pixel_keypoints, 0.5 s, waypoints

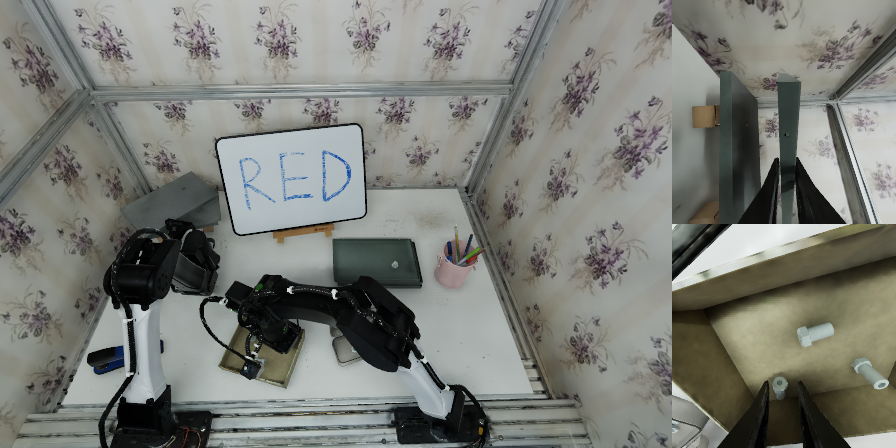R -138 298 845, -1 65 76, -88 -37 30, 26. L -474 0 977, -75 -55 38, 7 -63 -78, 12. Camera 863, 0 -65 -76

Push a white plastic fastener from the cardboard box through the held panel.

R440651505454688505440676503 L360535499335496505337503495
